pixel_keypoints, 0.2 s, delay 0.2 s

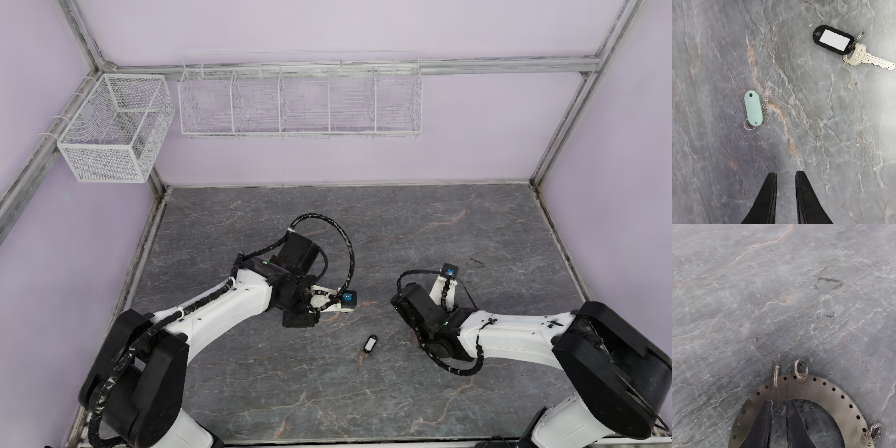R 229 179 902, 26 -17 95, 94 27 -21, 12. L -44 186 853, 32 41 85, -4 90 -42, 13. Camera 871, 0 -64 -77

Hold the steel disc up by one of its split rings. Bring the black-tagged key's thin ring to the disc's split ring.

R591651510592618506603624506 L483606507500657485505640484
